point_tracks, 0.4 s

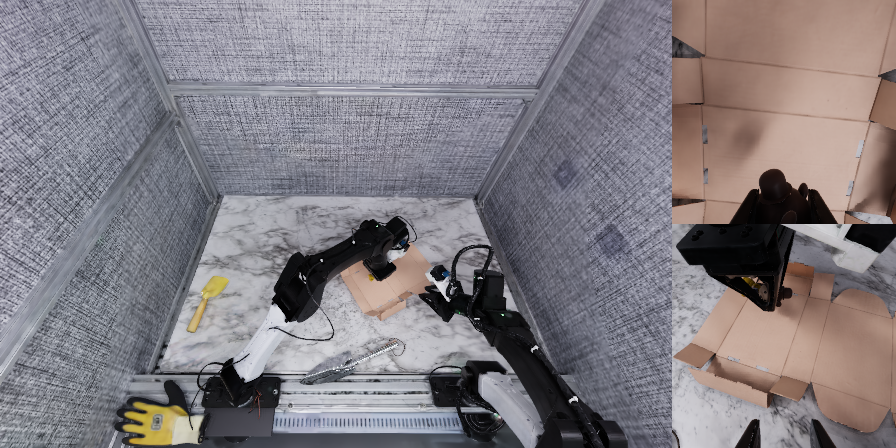R 264 203 819, -60 -7 80, 68 -56 47, 29. L 139 163 914, 15 56 82, 55 63 -54, 30. Camera 881, 1 -64 -77
0: (465.6, 305.2, 0.724)
1: (421.4, 298.8, 0.808)
2: (430.3, 287.5, 0.831)
10: (377.4, 256.8, 0.817)
11: (383.5, 279.3, 0.901)
12: (373.9, 268.3, 0.928)

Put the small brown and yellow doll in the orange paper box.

0: (465.6, 305.3, 0.724)
1: (421.5, 298.8, 0.808)
2: (430.2, 287.7, 0.831)
10: (376.3, 261.6, 0.835)
11: (382.8, 282.0, 0.922)
12: (374.0, 271.8, 0.947)
